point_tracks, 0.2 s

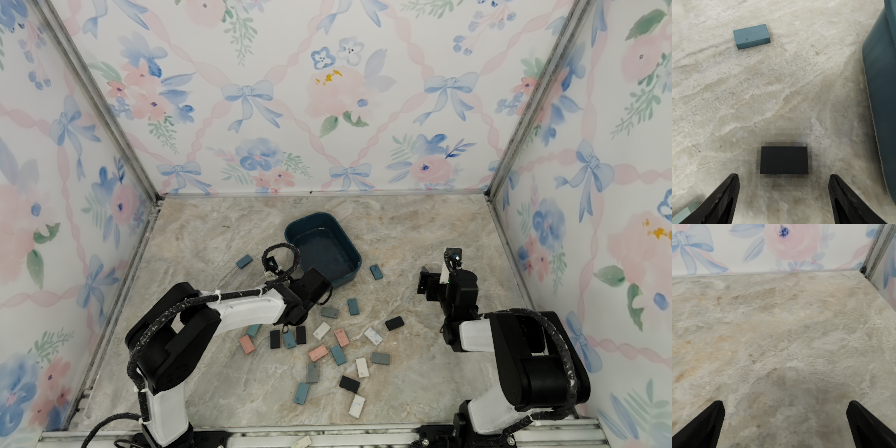R 282 128 960, 6 -43 90, 100 4 -4, 90. L -150 189 955, -33 -1 94, 87 -38 30, 62. Camera 907, 0 -63 -78
0: (451.8, 299.5, 0.852)
1: (420.6, 270.9, 0.962)
2: (462.0, 272.7, 0.957)
10: (288.9, 305.1, 0.842)
11: (293.6, 288.2, 0.968)
12: (265.2, 301.9, 0.943)

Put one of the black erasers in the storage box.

10: (288.5, 305.3, 0.842)
11: (292.6, 288.6, 0.967)
12: (264.4, 302.0, 0.942)
